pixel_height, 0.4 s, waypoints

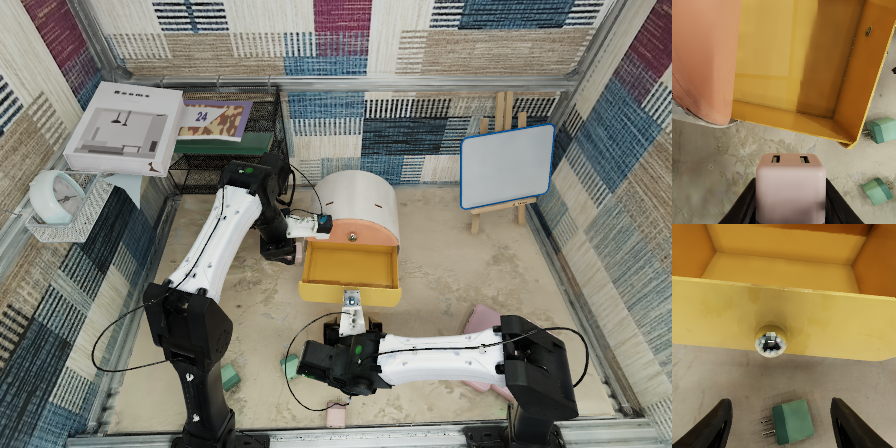R 39 765 346, 4 57 82, 100 -5 -1, 73. L -101 669 467, 23 97 7, 10 5 -99, 41. Camera 885, 0 77 63, 100 0 0

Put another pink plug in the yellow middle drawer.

R378361091436484494501 L319256203499518495489
